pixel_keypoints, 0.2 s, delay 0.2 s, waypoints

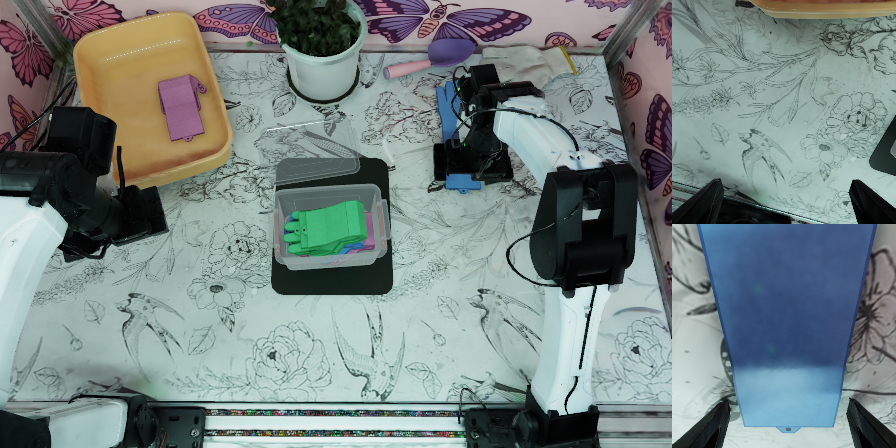R 240 -85 954, -1 37 93, 100 1 1, 85. L -304 13 737, -6 23 97, 94 -31 13, 91. Camera 864, 1 -38 -93

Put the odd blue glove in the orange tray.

R644387501608435500645437500 L260482501330496501255532500
